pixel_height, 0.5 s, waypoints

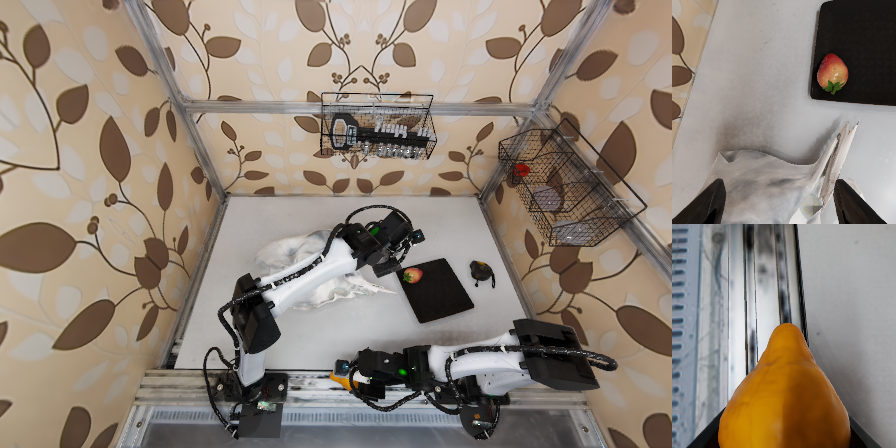R 51 861 145, -57 82 5, 8 -1 100, 63. L 136 662 423, 30 82 49, 35 38 -85, 70. Camera 890, 0 78 62, 100 0 0

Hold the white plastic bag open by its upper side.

R377368093500501500475 L330264237553513555506
